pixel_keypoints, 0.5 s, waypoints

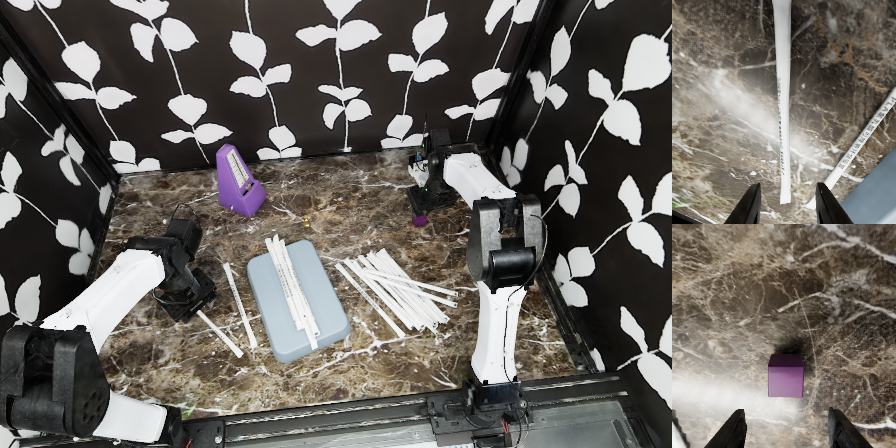R 226 -38 1002, -5 38 93, 96 -25 15, 53. L -296 188 852, 3 58 82, 67 -62 41, 36. Camera 879, -3 -57 -82

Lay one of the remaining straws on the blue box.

R601446500575482500599474499 L355616571382634564362664562
